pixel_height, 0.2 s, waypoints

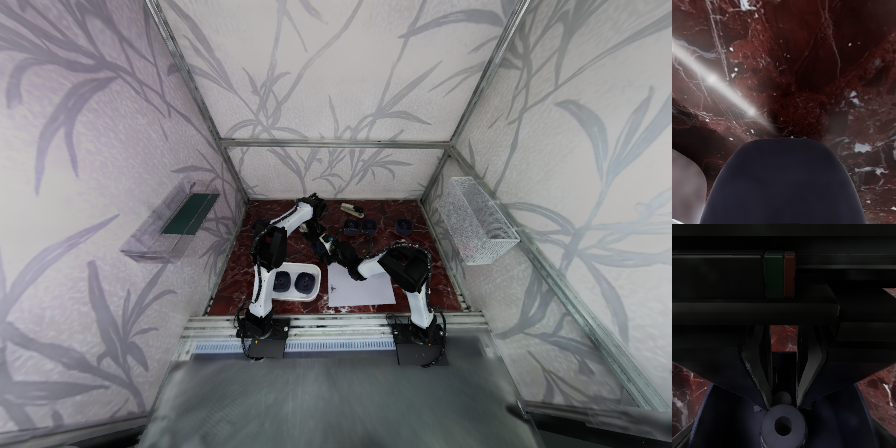R -55 781 487, -72 31 62, 65 -1 76, 84. L -76 777 505, 11 99 -10, 66 0 75, 18. Camera 867, 2 78 63, 100 -2 0

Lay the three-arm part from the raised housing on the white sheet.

R322247086500500500493 L317244090500500501512
